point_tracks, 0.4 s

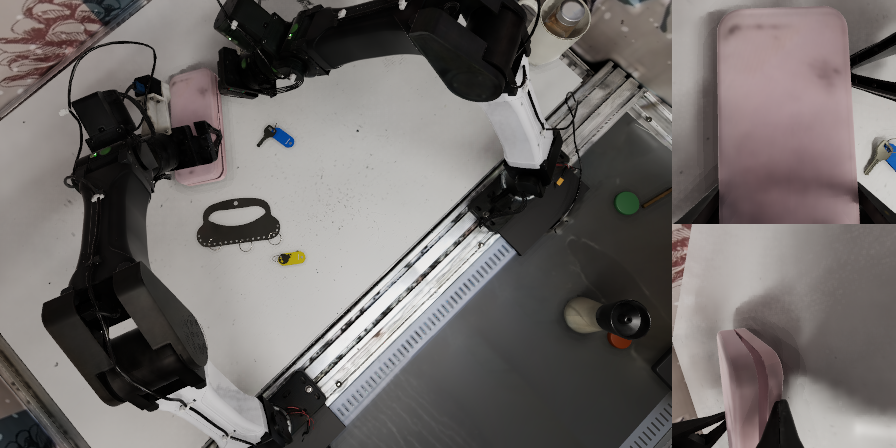R -202 -245 781, -69 9 72, 72 -3 69, 0. L -252 -147 763, 24 -37 90, 95 -13 -30, 90. Camera 770, 0 -16 -99
0: (262.0, 65.3, 0.694)
1: (219.9, 87.8, 0.774)
2: (229.9, 89.8, 0.788)
10: (152.1, 156.3, 0.655)
11: (221.1, 135.3, 0.746)
12: (168.3, 146.7, 0.779)

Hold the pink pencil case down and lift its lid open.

0: (257.8, 68.5, 0.702)
1: (216.2, 90.7, 0.781)
2: (226.1, 92.7, 0.795)
10: (152.0, 156.3, 0.654)
11: (219.4, 135.8, 0.747)
12: (169.7, 145.9, 0.777)
